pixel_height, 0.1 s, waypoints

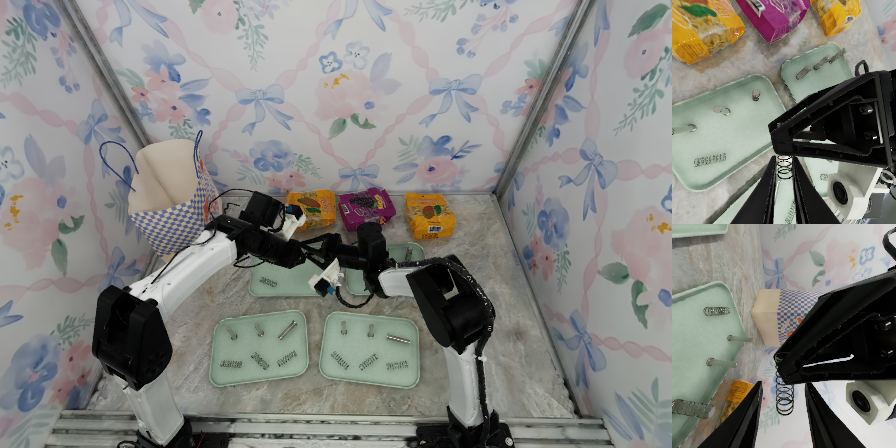R -98 721 521, -95 11 28, -12 -99 -1, 44. L -117 715 491, 48 83 28, 82 -32 -47, 16. Camera 878, -3 76 64, 100 3 0

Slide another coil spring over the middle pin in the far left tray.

R308250157500501499456 L299258163500500501484
